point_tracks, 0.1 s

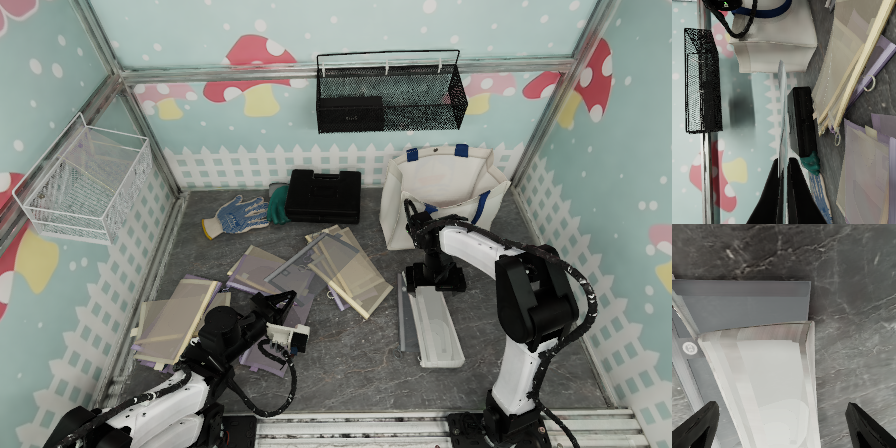R 251 175 931, 16 65 74, 98 -4 -17, 91. L -102 164 821, 66 -47 59, -9 72 68, 1. Camera 886, -1 -64 -77
0: (436.1, 265.7, 0.842)
1: (411.9, 292.4, 0.940)
2: (456.6, 291.9, 0.921)
10: (248.3, 330.7, 0.751)
11: (290.7, 299.2, 0.828)
12: (290.8, 293.6, 0.813)

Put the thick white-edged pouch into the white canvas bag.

0: (430.9, 270.6, 0.840)
1: (407.6, 298.0, 0.937)
2: (451.9, 293.6, 0.924)
10: (248.3, 330.7, 0.751)
11: (290.7, 299.0, 0.828)
12: (290.8, 293.8, 0.814)
